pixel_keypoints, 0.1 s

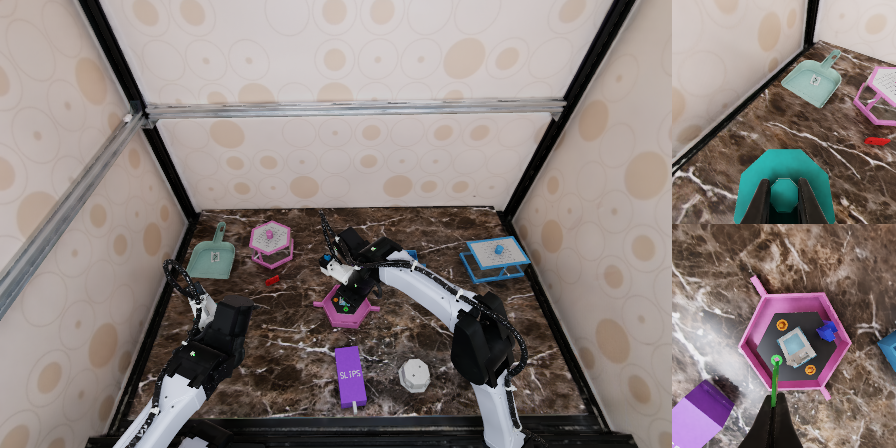R 35 192 895, -22 53 82, 60 -59 54, 2. L -291 209 779, -51 -17 84, 81 -43 40, 18. Camera 907, -1 -67 -74

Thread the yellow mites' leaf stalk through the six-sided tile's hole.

R526582502512613504515607499 L386671500378632496370639505
